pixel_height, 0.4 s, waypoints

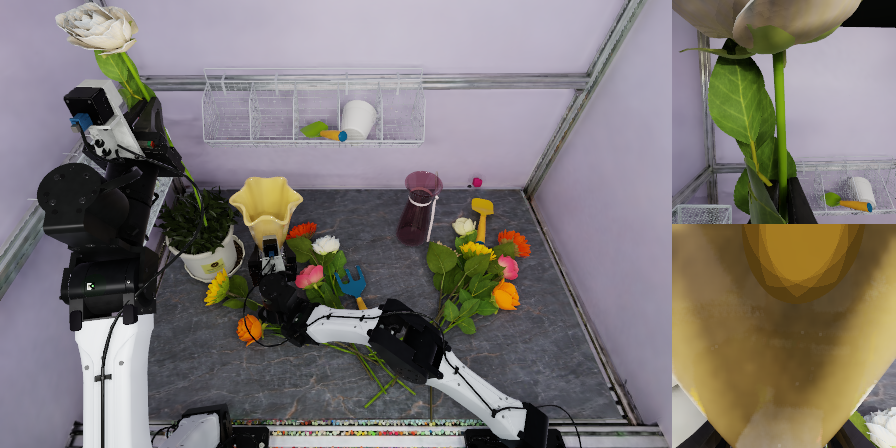R -162 747 552, -20 -2 98, 98 6 20, 64. L -251 287 446, 4 -33 94, 100 1 -4, 4. Camera 889, 0 77 64, 100 0 0

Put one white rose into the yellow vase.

R270256103503494505459 L150107602500500500496
